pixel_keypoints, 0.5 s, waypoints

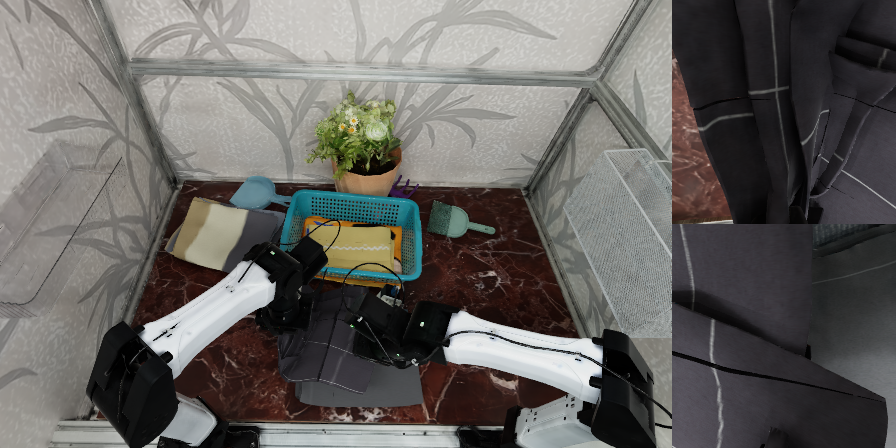R 62 251 780, -29 35 89, 93 34 17, 11. L -99 217 792, -1 61 79, 99 11 -6, 9. Camera 891, 2 -62 -78

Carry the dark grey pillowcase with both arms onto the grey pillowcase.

R588688552558693547567695544 L474635554479672547470672544
